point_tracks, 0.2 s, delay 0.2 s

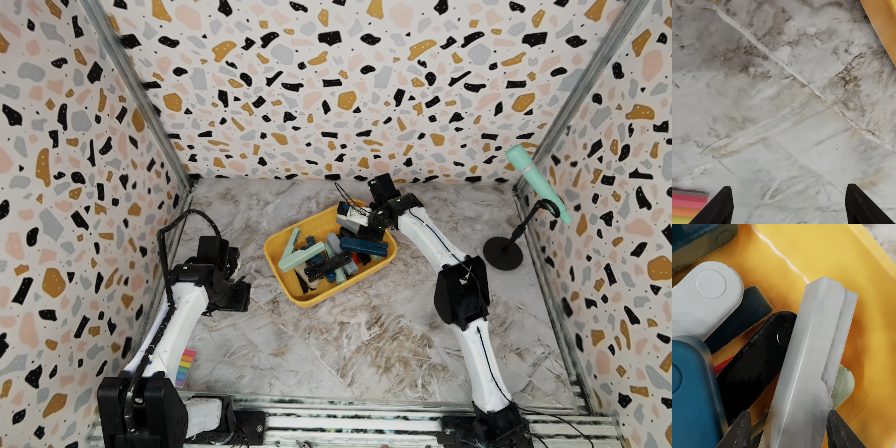R 79 16 1083, -38 25 89, 29 -88 37, 43. L -257 193 906, 4 38 93, 100 4 -5, 62. Camera 986, -1 -57 -82
0: (382.2, 218.9, 0.976)
1: (359.6, 238.8, 1.071)
2: (365.2, 220.0, 1.094)
10: (217.3, 291.4, 0.794)
11: (249.8, 301.9, 0.903)
12: (217.5, 300.3, 0.908)

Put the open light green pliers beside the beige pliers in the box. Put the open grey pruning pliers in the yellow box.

0: (385.3, 216.2, 0.951)
1: (360.7, 234.5, 1.048)
2: (367.0, 214.9, 1.069)
10: (215.4, 291.4, 0.790)
11: (247.3, 300.4, 0.901)
12: (215.2, 299.1, 0.903)
